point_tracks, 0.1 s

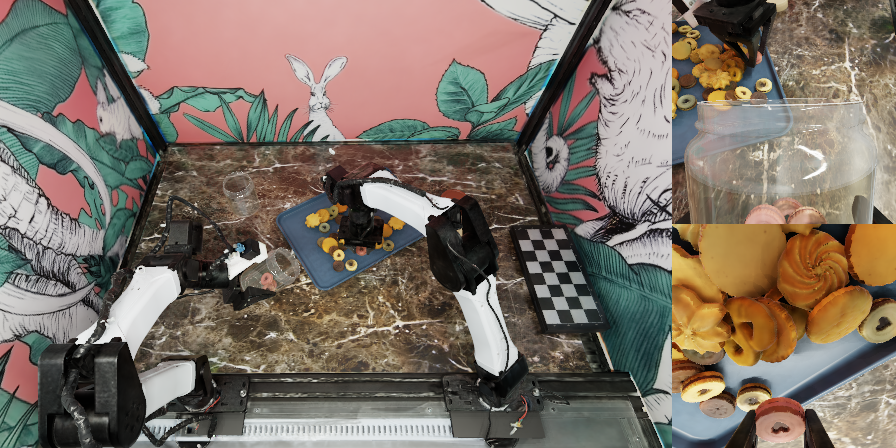R 63 63 937, 6 61 79, 98 10 -14, 28. L -153 115 817, 83 11 55, 26 79 -55, 82. Camera 871, -2 -55 -83
0: (361.1, 219.7, 0.842)
1: (351.8, 248.1, 0.941)
2: (370.7, 250.2, 0.934)
10: (210.2, 274.6, 0.751)
11: (269.7, 297.7, 0.789)
12: (262.3, 256.9, 0.845)

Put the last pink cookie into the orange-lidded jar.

0: (362.8, 212.1, 0.815)
1: (351.8, 240.1, 0.916)
2: (369.5, 242.4, 0.911)
10: (210.3, 274.6, 0.750)
11: (268.2, 289.1, 0.800)
12: (263.8, 264.6, 0.834)
